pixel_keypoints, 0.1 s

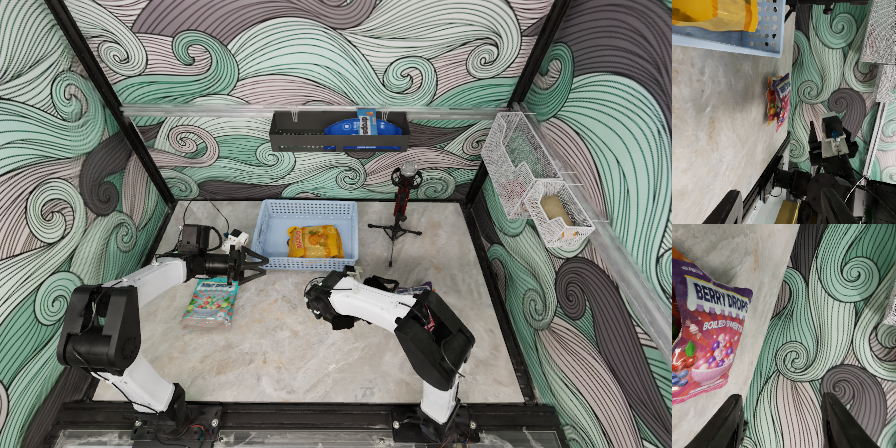R 140 170 816, 74 -16 66, 28 -81 -52, 46. L -199 115 866, 95 8 32, 29 -66 -69, 46. Camera 912, 0 -64 -77

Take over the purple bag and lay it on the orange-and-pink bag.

R521623501546614507558585502 L380561500429552497425574503
